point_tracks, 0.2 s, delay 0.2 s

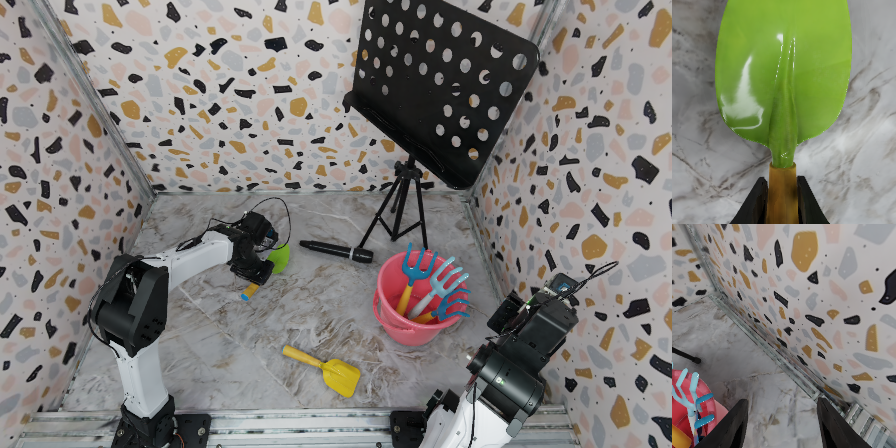R 364 163 628, 60 -18 78, 72 54 -44, 50. L -212 152 956, 8 48 87, 91 31 -26, 20. Camera 881, 1 -64 -76
0: (520.4, 340.6, 0.535)
1: (513.8, 299.9, 0.644)
2: (550.6, 324.5, 0.613)
10: (247.8, 261.5, 0.851)
11: (267.1, 280.4, 0.951)
12: (255.0, 275.4, 0.961)

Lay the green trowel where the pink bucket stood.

0: (520.4, 340.5, 0.535)
1: (513.9, 299.8, 0.643)
2: (550.6, 324.4, 0.613)
10: (233.1, 244.6, 0.878)
11: (248.0, 260.9, 0.985)
12: (241.3, 260.3, 0.986)
